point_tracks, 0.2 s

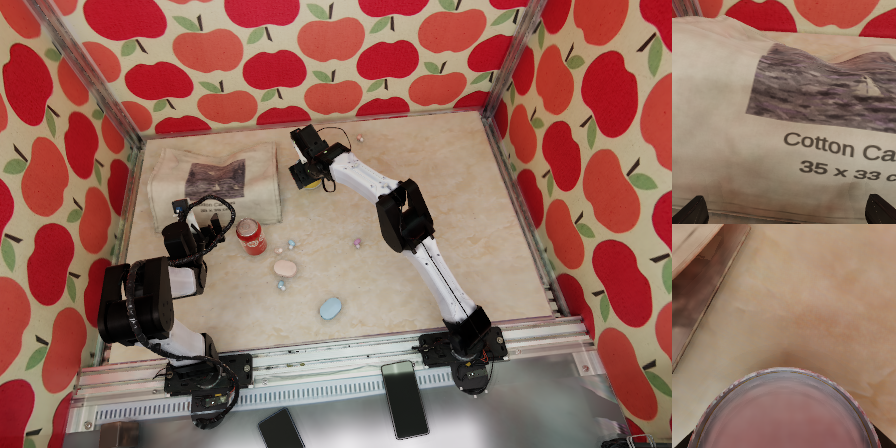R -81 -156 1151, -27 -3 96, 85 -48 23, 75. L -374 -7 1053, -17 -57 80, 98 -20 6, 92. Camera 977, -2 -48 -88
0: (317.7, 166.7, 1.035)
1: (294.4, 178.6, 1.140)
2: (322.3, 164.2, 1.162)
10: (192.0, 249.2, 0.957)
11: (218.4, 217.3, 1.057)
12: (177.0, 225.4, 1.050)

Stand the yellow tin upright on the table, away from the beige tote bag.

0: (327.4, 158.0, 0.993)
1: (305.4, 164.0, 1.103)
2: (334.8, 153.9, 1.115)
10: (192.0, 249.1, 0.957)
11: (218.4, 217.3, 1.057)
12: (177.0, 225.4, 1.050)
